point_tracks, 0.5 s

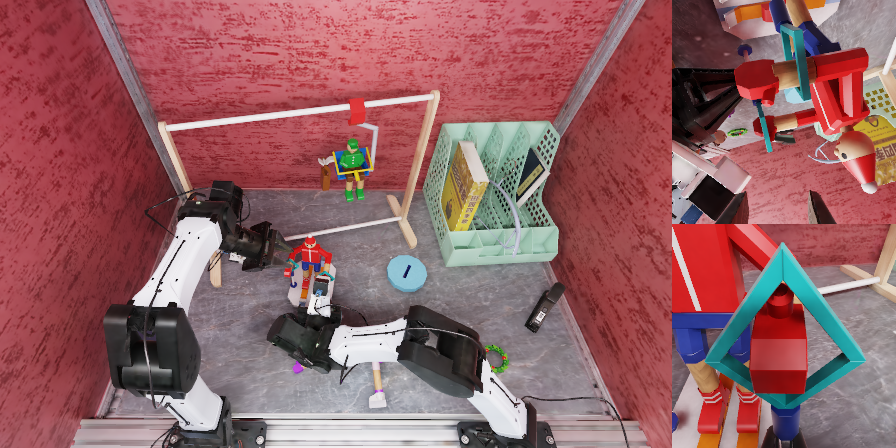R -27 176 898, 14 -57 81, 99 12 -9, 4. L -112 76 802, 69 34 64, 9 -91 39, 34. Camera 890, 2 -63 -77
0: (316.3, 331.8, 0.801)
1: (320.5, 292.7, 0.900)
2: (330.0, 294.0, 0.897)
10: (241.1, 241.0, 0.726)
11: (288.2, 246.2, 0.813)
12: (284.8, 269.0, 0.792)

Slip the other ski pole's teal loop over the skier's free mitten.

0: (317.9, 324.1, 0.811)
1: (321.6, 286.0, 0.909)
2: (329.3, 287.0, 0.908)
